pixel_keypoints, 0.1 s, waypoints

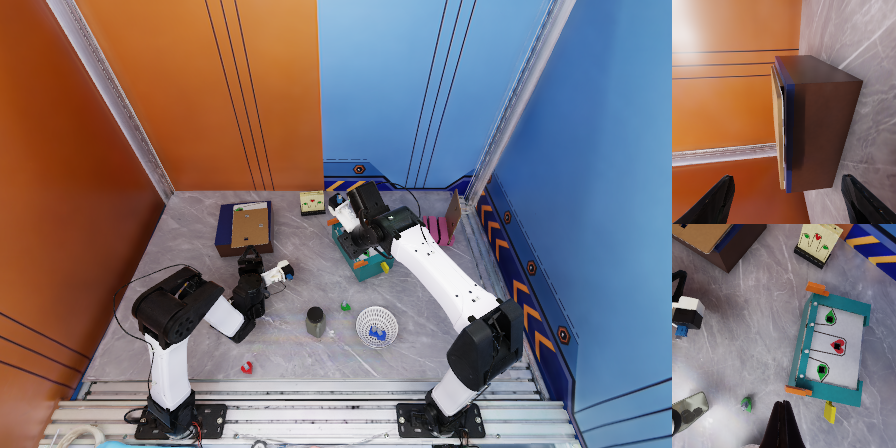R 37 42 815, -29 16 94, 77 -55 33, 0. L -251 103 958, -19 -66 73, 1 74 67, 76. Camera 879, 0 -65 -76

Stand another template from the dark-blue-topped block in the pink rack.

R532515500511527500517521500 L418598503422563504416530493
